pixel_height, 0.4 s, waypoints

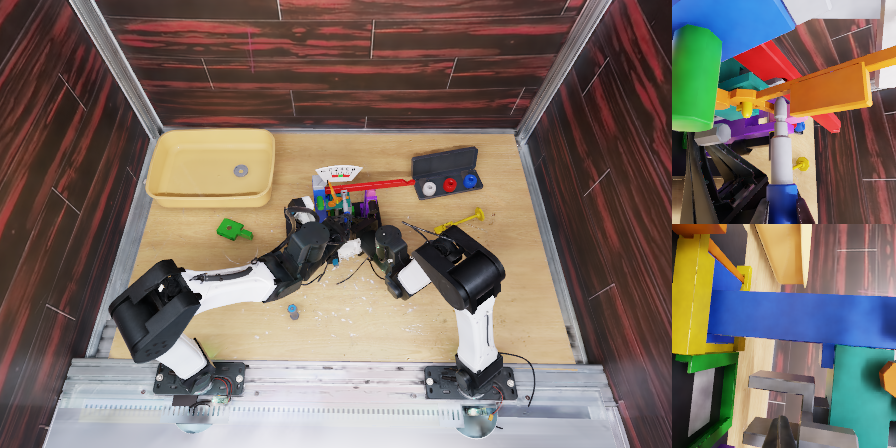R 20 899 523, -57 18 80, -9 -98 16, 0. L 14 814 467, 51 33 79, 48 -88 5, 15. Camera 981, -1 87 49, 100 1 0

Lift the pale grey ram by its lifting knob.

R347216087501501501500 L346219168500501500485
